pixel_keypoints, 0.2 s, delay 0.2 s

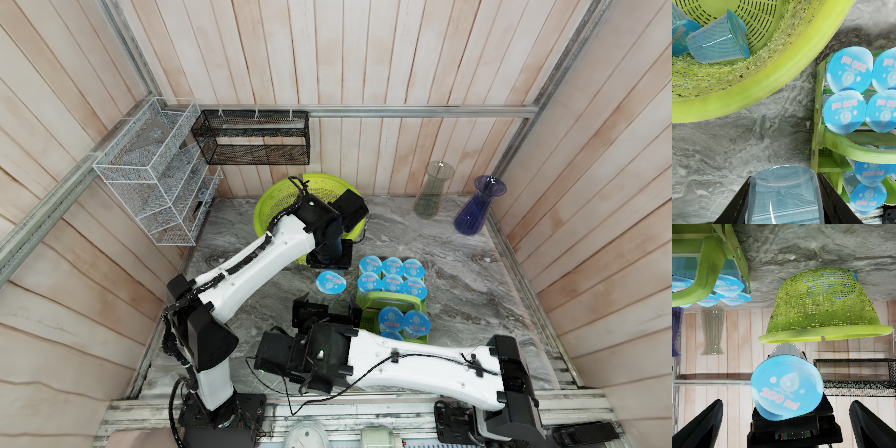R -15 168 592, 7 -35 93, -99 -11 4, 90. L -7 101 679, 9 45 89, 99 4 -12, 42. Camera 799, 0 -64 -77

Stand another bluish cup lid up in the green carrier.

R488674493520617494468607493 L492532500502559504493559496
